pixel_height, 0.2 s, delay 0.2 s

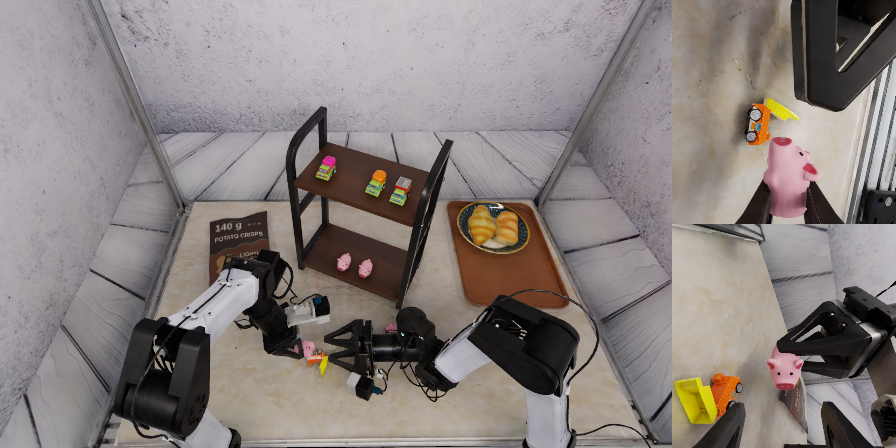R -8 797 361, -99 15 5, -13 -94 30, 54. L -83 799 360, 44 88 -19, 24 -32 -92, 18. Camera 893, 0 74 67, 100 0 0

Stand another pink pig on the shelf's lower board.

R326347097507502503499 L298349094500500500499
